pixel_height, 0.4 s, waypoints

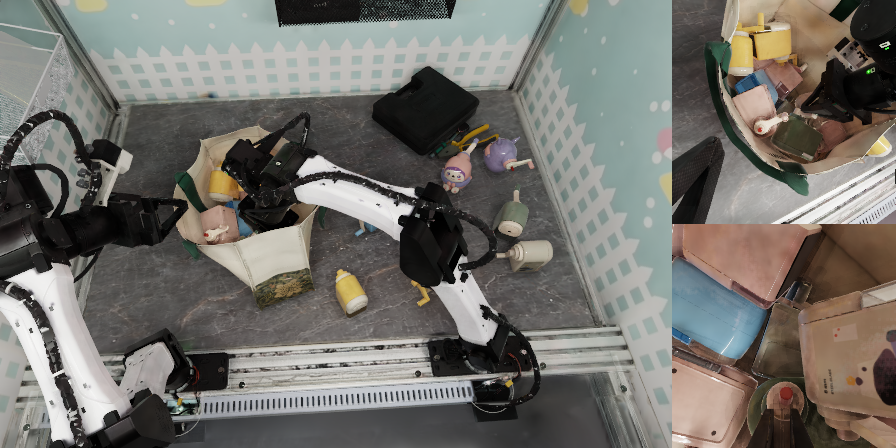R -152 752 403, -34 94 3, 80 30 -52, 9. L -279 561 347, 51 53 68, 86 -39 -33, 94. Camera 873, 0 87 49, 100 0 0

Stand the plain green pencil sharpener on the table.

R262231129497498500491 L159205312500501500501
